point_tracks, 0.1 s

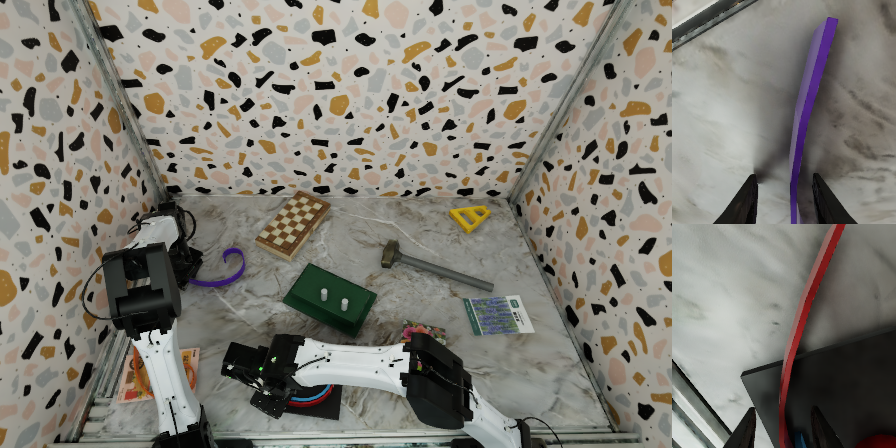R -131 370 796, -18 59 79, 42 -68 60, 39. L -401 153 992, -12 64 76, 36 -69 63, 38. Camera 882, 4 -65 -76
0: (278.4, 381.3, 0.701)
1: (268.0, 408.7, 0.778)
2: (282.4, 382.3, 0.814)
10: (177.7, 255.2, 0.900)
11: (193.5, 272.5, 1.010)
12: (180.2, 289.4, 0.973)

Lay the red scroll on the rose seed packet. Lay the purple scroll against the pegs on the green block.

0: (277.4, 382.5, 0.707)
1: (267.5, 409.7, 0.784)
2: (281.6, 383.9, 0.819)
10: (177.1, 253.8, 0.900)
11: (192.8, 270.2, 1.012)
12: (179.5, 287.2, 0.976)
